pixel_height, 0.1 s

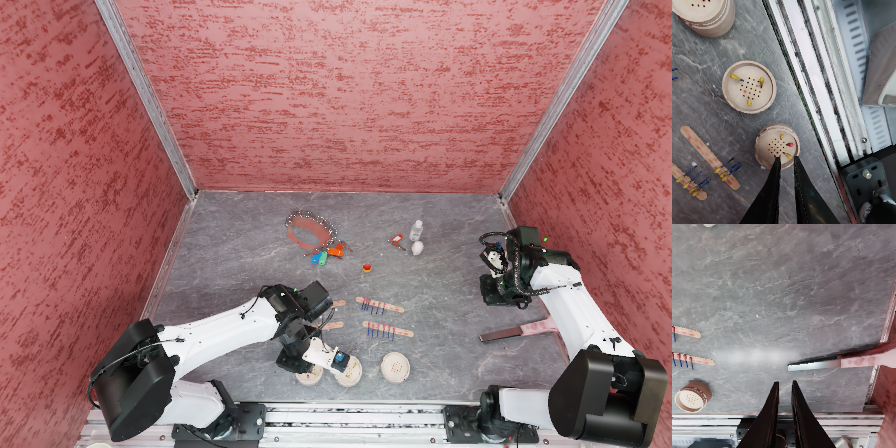R 394 746 377, 0 98 21, 100 0 -1, 13. L -49 800 229, 24 95 -20, -39 -10 -92, 13. Camera 882, 1 77 63, 100 -1 0

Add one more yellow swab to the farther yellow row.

R489298136500500500501 L314368074499504495501
